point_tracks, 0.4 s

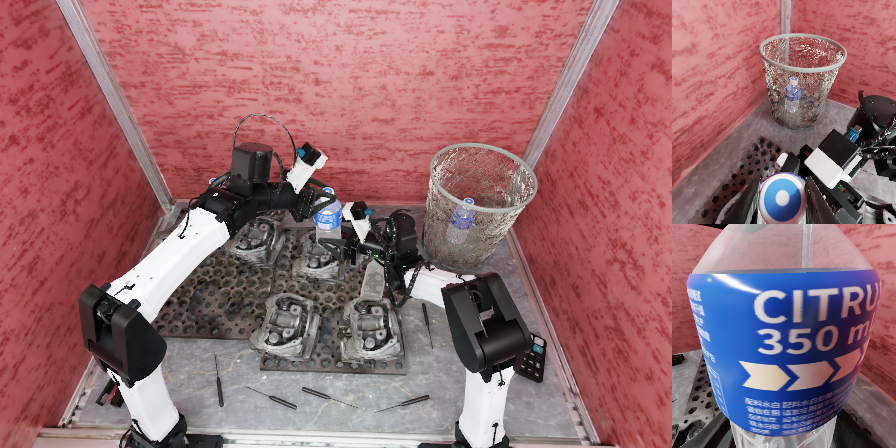R -16 20 863, -92 -26 28, 38 -67 63, 58. L -19 -65 774, 83 -8 55, 47 64 -61, 29. Camera 882, 0 -67 -74
0: (377.0, 246.3, 0.829)
1: (322.5, 243.8, 0.838)
2: (335.5, 221.3, 0.887)
10: (276.0, 196.2, 0.707)
11: (332.7, 200.7, 0.759)
12: (322.3, 187.3, 0.788)

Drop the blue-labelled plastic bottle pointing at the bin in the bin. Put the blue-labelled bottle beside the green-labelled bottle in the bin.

0: (377.1, 244.3, 0.825)
1: (323.8, 239.0, 0.839)
2: (334.1, 221.1, 0.877)
10: (276.0, 196.0, 0.706)
11: (331.1, 198.3, 0.762)
12: (324.0, 188.9, 0.783)
